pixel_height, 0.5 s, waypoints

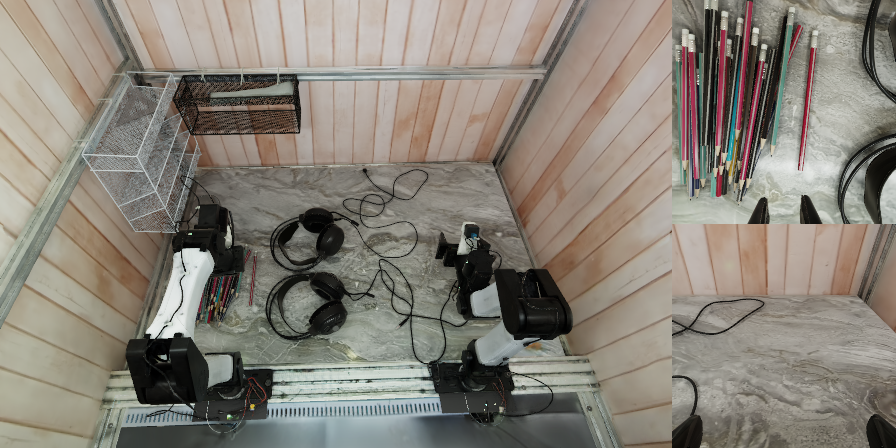R 356 888 568, 7 21 98, 100 -3 -6, 94. L -277 837 441, -3 96 27, 99 0 12, 18. Camera 986, 0 82 57, 100 0 0

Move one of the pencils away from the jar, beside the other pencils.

R459237099 L229265159501502500501
